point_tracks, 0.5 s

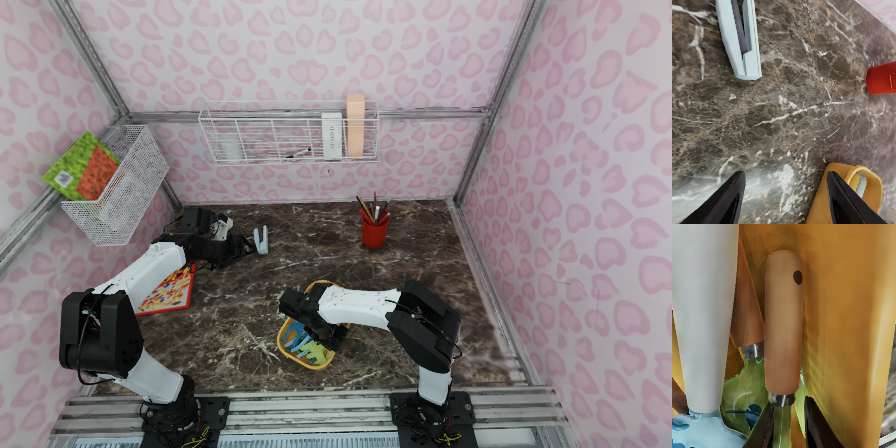R -15 317 831, 12 58 81, 81 41 -41, 24. L -274 89 901, 49 16 86, 82 -42 -38, 58. Camera 873, -2 -66 -75
0: (324.0, 325.0, 0.734)
1: (324.2, 333.9, 0.840)
2: (336.9, 342.9, 0.822)
10: (211.3, 250.0, 0.798)
11: (254.3, 248.5, 0.886)
12: (235.9, 258.4, 0.917)

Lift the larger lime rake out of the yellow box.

0: (324.6, 324.2, 0.743)
1: (327.5, 335.3, 0.844)
2: (333.2, 339.4, 0.836)
10: (211.3, 250.0, 0.798)
11: (254.2, 248.5, 0.886)
12: (235.9, 258.4, 0.916)
